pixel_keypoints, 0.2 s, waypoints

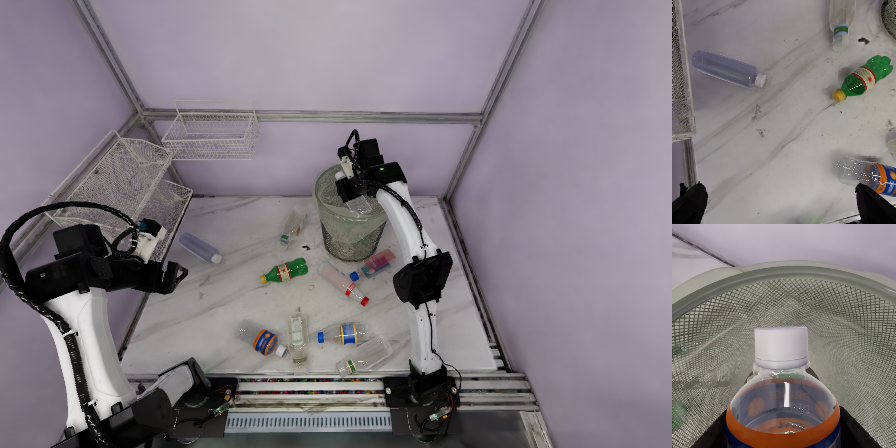R 39 -115 873, -32 -1 95, 86 -42 28, 61. L -411 108 661, 13 7 99, 97 19 -14, 93. Camera 880, 2 -63 -77

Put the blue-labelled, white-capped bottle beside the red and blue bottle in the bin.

R523451569500469561518456559 L286576500352575499309560501
